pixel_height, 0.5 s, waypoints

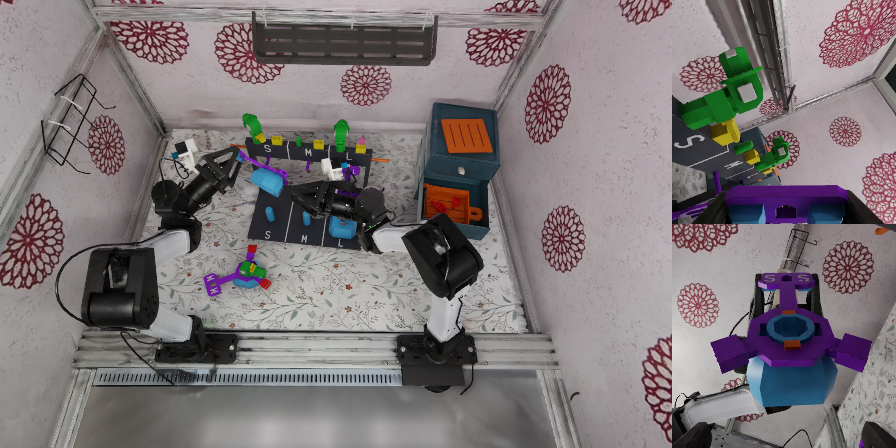R -85 720 470, -97 -17 18, -10 93 34, 87. L -231 678 551, 66 -20 72, 10 -93 -35, 64. Camera 972, 1 88 48, 100 -2 0

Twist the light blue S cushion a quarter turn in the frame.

R287192256501500502501 L236157295500500500459
